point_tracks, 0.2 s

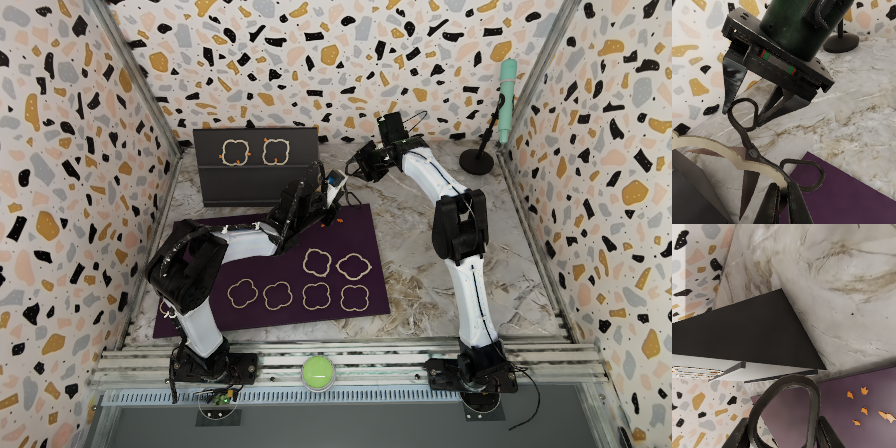R 52 -166 1057, -61 8 79, 50 81 31, 39. L 8 -81 968, 61 -44 66, 72 66 -22, 5. Camera 928, -2 -57 -82
0: (383.2, 158.4, 0.963)
1: (349.0, 158.8, 1.048)
2: (358.8, 175.9, 1.066)
10: (309.6, 212.4, 0.888)
11: (342.3, 196.8, 0.965)
12: (335.6, 190.8, 0.970)

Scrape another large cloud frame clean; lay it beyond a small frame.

0: (384.4, 159.0, 0.967)
1: (355.9, 164.7, 1.064)
2: (359.3, 170.5, 1.070)
10: (309.2, 215.1, 0.893)
11: (339.7, 200.0, 0.976)
12: (334.3, 195.2, 0.980)
